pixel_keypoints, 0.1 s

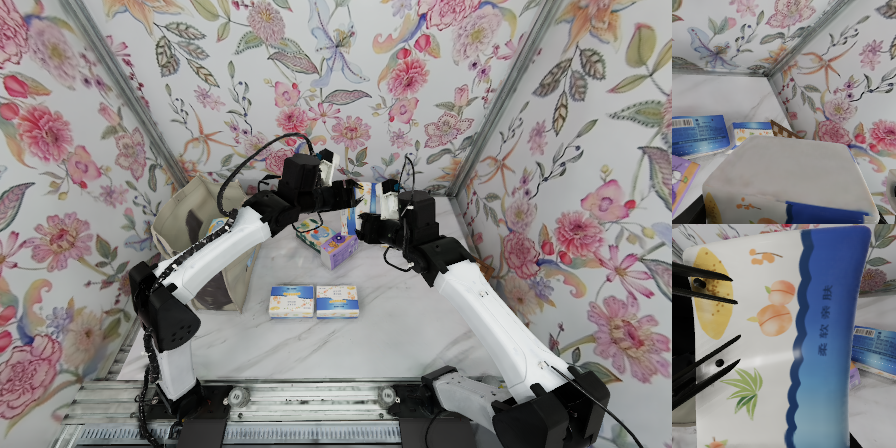R 67 -5 644, -55 -24 80, 82 4 57, 54. L 47 -77 656, 77 -16 62, 61 -7 -79, 77. Camera 793, 0 -64 -77

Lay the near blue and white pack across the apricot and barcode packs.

R561516500516496502536497496 L481464500530452505507462495
